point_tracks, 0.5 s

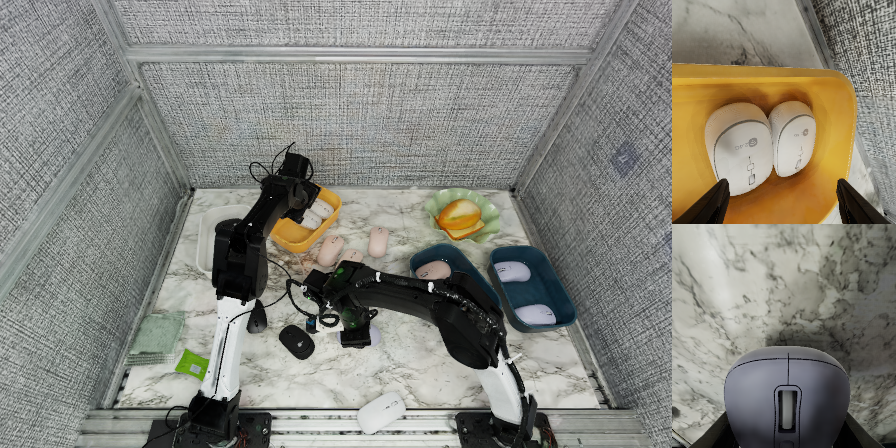R 57 272 865, 18 63 76, -2 -77 64, 58. L -90 -60 1076, 17 12 98, 51 -86 1, 75. Camera 881, 1 -63 -77
0: (351.9, 312.5, 0.775)
1: (360.1, 349.2, 0.840)
2: (358.2, 318.8, 0.890)
10: (295.8, 197.1, 0.958)
11: (314.7, 191.3, 1.076)
12: (298.9, 217.8, 1.075)

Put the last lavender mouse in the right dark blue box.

0: (354.8, 302.6, 0.734)
1: (362.6, 338.0, 0.806)
2: (360.9, 313.6, 0.845)
10: (294.0, 187.0, 0.922)
11: (313.9, 182.6, 1.042)
12: (296.5, 211.5, 1.037)
